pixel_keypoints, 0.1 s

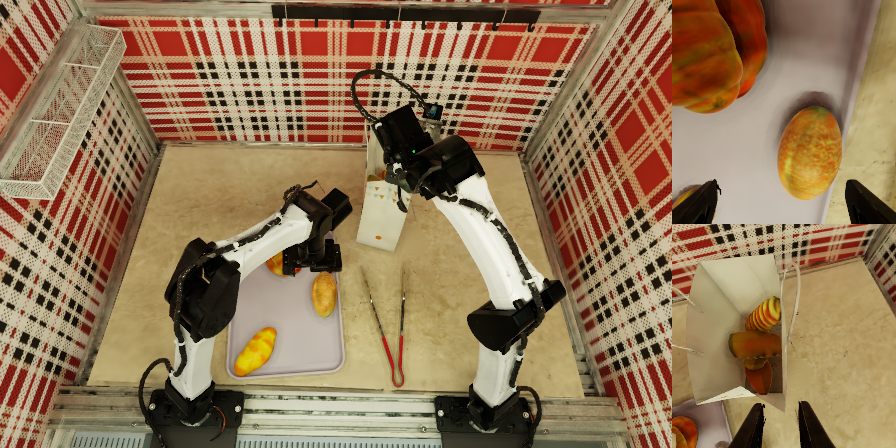R 159 -109 802, 21 -18 96, 95 26 -15, 22. L -56 110 967, -3 54 84, 100 -5 7, 83. Camera 970, 1 -53 -85

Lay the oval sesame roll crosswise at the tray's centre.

R580423500568413501592422500 L482542490505577490459580492
